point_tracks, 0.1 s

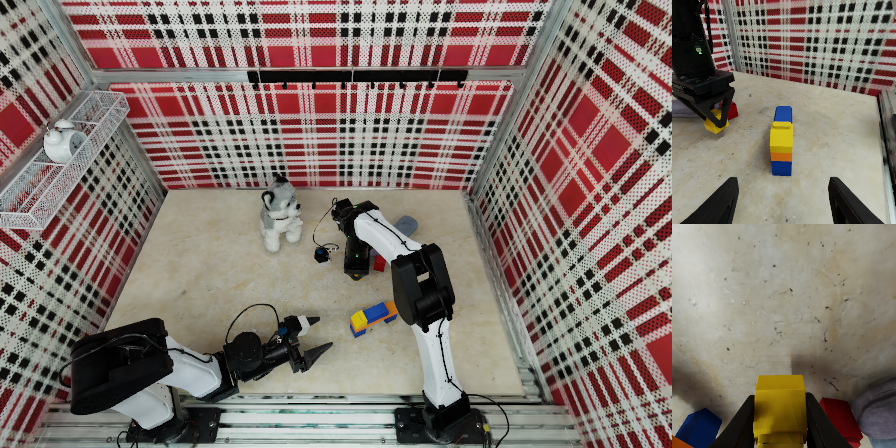R 59 138 955, 2 65 76, 8 -76 64, 31. L -36 257 779, 88 -27 38, 45 69 -56, 66. Camera 887, -1 -63 -78
0: (357.5, 247.2, 0.864)
1: (356.1, 279.6, 0.939)
2: (356.8, 264.4, 0.972)
10: (271.9, 354.4, 0.734)
11: (328.7, 349.6, 0.755)
12: (313.1, 317.4, 0.804)

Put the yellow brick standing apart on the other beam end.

0: (363.8, 243.5, 0.827)
1: (360.5, 271.9, 0.914)
2: (362.5, 266.0, 0.926)
10: (272.0, 354.4, 0.734)
11: (328.8, 349.6, 0.755)
12: (313.2, 317.4, 0.803)
